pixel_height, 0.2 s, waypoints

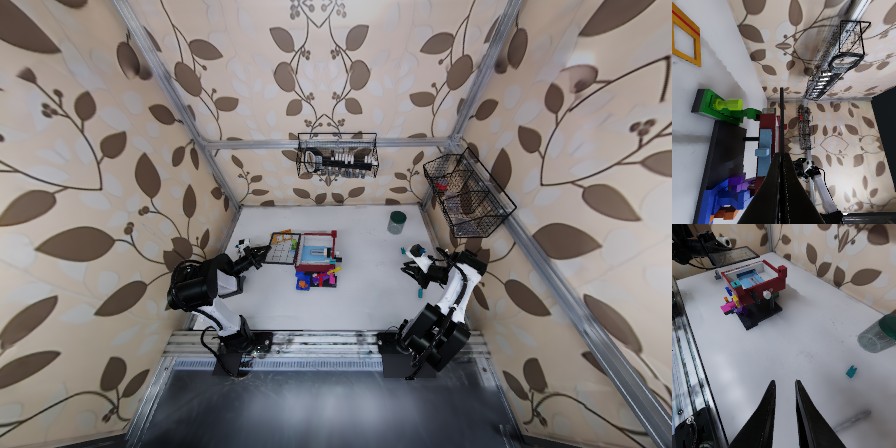R 244 682 351, -65 56 51, 62 1 79, 20. L -313 740 481, 75 0 66, -1 -100 0, 4. Camera 896, -2 77 64, 100 2 0

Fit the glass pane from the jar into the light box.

R406267215500500500501 L270249147500499501496
